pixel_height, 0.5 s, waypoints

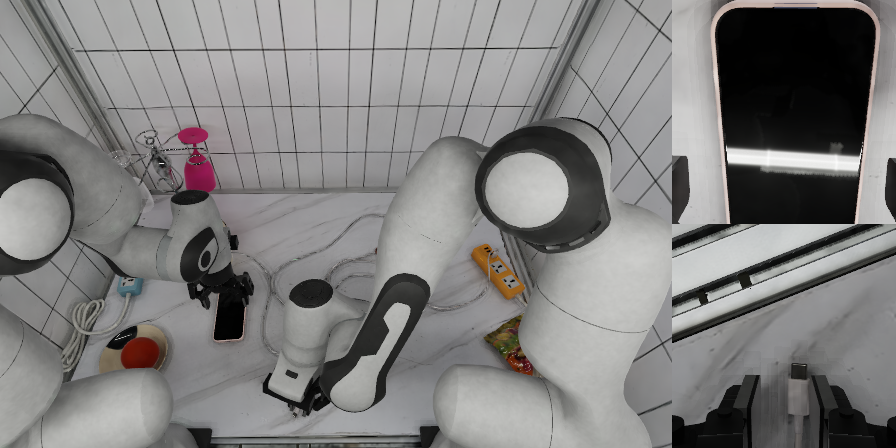R -83 858 208, -12 95 -29, -93 0 37, 23. L -277 849 439, 2 98 -18, 100 -1 7, 85. Camera 892, -1 78 63, 100 1 0

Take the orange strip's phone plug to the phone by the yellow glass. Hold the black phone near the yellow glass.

R298401037502502499499 L229305036501499500500
